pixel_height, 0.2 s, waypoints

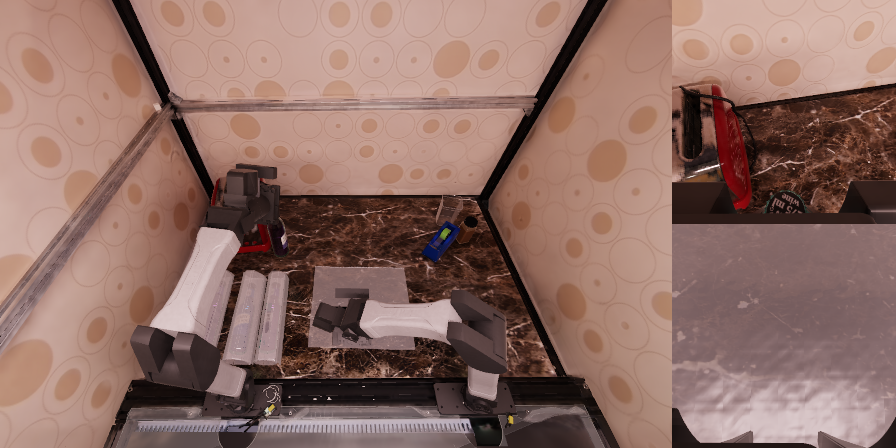R 47 860 273, 5 92 40, 100 -4 -3, 56. L -179 593 533, 15 55 82, 98 -1 -18, 27. Camera 876, 0 77 64, 100 0 0

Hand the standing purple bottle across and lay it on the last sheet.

R348352015494497502501 L274218306506510499473
